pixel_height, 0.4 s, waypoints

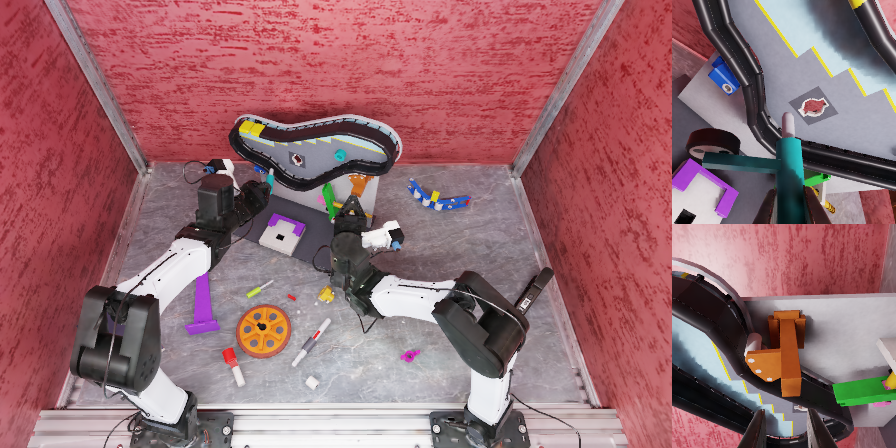R 58 731 558, 11 0 99, -1 100 0, 25. L -145 742 606, 41 37 84, 65 -76 2, 17. Camera 962, 2 82 57, 100 -3 0

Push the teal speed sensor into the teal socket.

R353205231499500500499 L293187269502525483483
